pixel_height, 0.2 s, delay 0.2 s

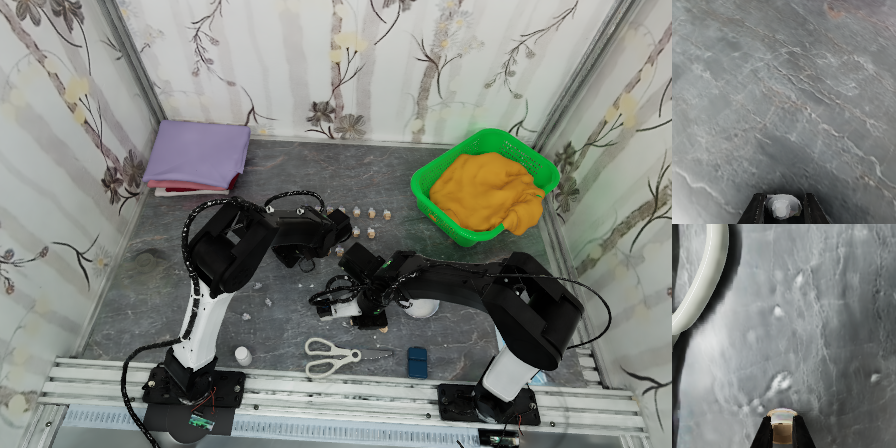R 63 861 317, -26 97 -4, -16 0 99, 13. L -135 862 517, -59 70 41, 56 -1 83, 19. Camera 877, 1 83 56, 100 -2 0

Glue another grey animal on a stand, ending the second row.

R357318024500501500494 L278244021500500500494
